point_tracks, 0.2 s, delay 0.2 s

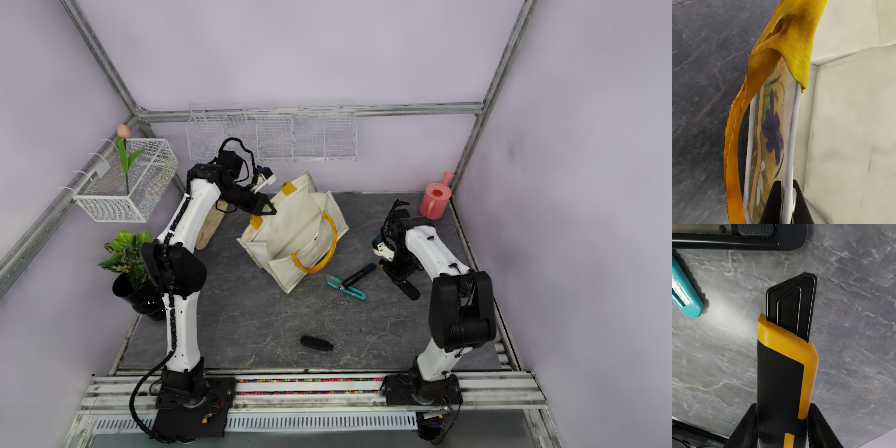R 193 166 863, 3 63 77, 79 -49 37, 33. L -204 -40 892, 63 34 70, 68 20 -71, 5. Camera 878, -2 -63 -78
0: (404.7, 256.4, 0.770)
1: (392.3, 282.5, 0.853)
2: (404.4, 272.8, 0.873)
10: (239.4, 196.1, 0.808)
11: (274.1, 212.2, 0.883)
12: (270.0, 210.9, 0.901)

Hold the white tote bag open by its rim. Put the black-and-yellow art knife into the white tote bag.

0: (404.6, 256.5, 0.770)
1: (396.1, 279.5, 0.859)
2: (400.7, 275.8, 0.866)
10: (238.6, 199.8, 0.806)
11: (272.0, 215.9, 0.887)
12: (268.4, 215.2, 0.900)
